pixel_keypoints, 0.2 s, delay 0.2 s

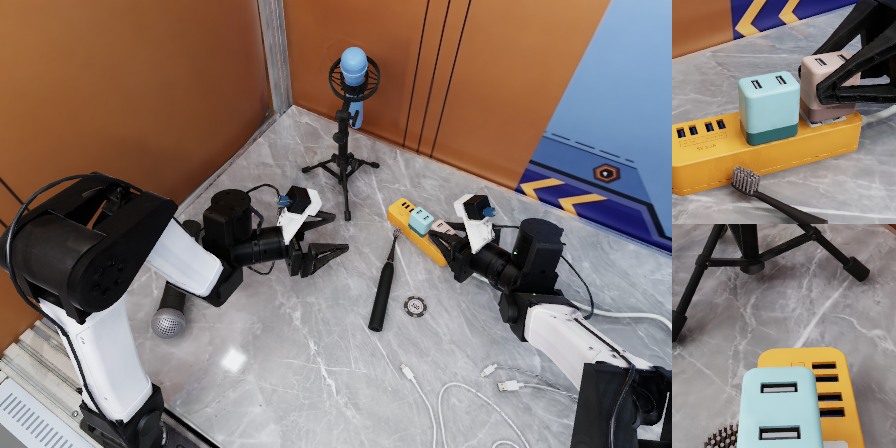R 191 15 784, -61 -44 66, 78 -49 39, 26. L -3 17 734, 94 -15 32, 31 75 -58, 66. Camera 709, 0 -59 -80

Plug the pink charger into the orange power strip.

R656578524598537534605529522 L429531500506546498491485502
